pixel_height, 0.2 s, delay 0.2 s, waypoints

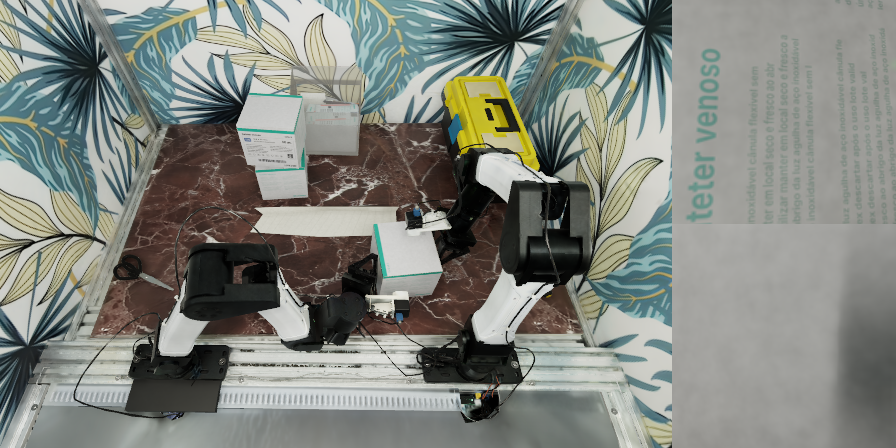R 224 749 430, -33 91 -26, -9 24 97, 56. L 74 755 396, 46 16 88, 2 98 -19, 55. Camera 832, -1 83 56, 100 1 0

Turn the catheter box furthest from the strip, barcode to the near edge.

R432256094499560516499 L387267075499555503501
